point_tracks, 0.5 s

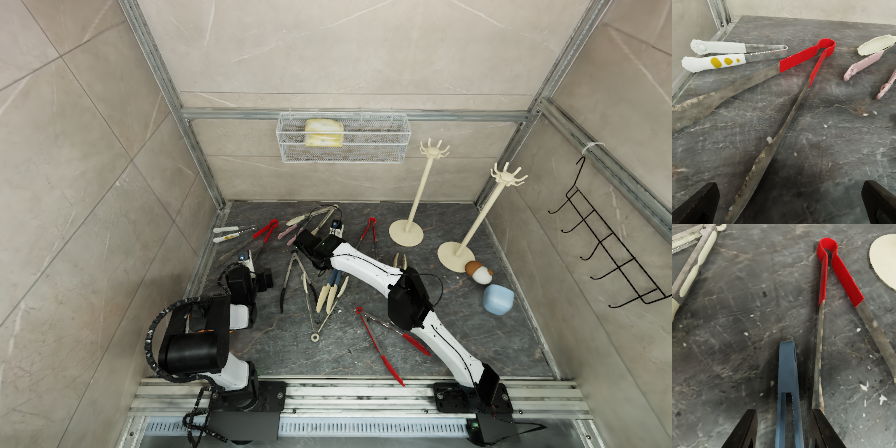R 9 97 967, 27 -5 96, 95 17 -26, 37. L -287 162 937, -15 -35 93, 99 -13 12, 94. Camera 885, 1 -64 -77
0: (328.3, 256.9, 0.852)
1: (330.9, 249.8, 0.975)
2: (346.1, 252.9, 0.960)
10: (247.5, 291.0, 0.826)
11: (269.5, 268.6, 0.943)
12: (235.6, 273.4, 0.930)

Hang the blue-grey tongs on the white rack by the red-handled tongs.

0: (329.1, 260.2, 0.866)
1: (333.6, 252.9, 0.988)
2: (348.5, 255.6, 0.969)
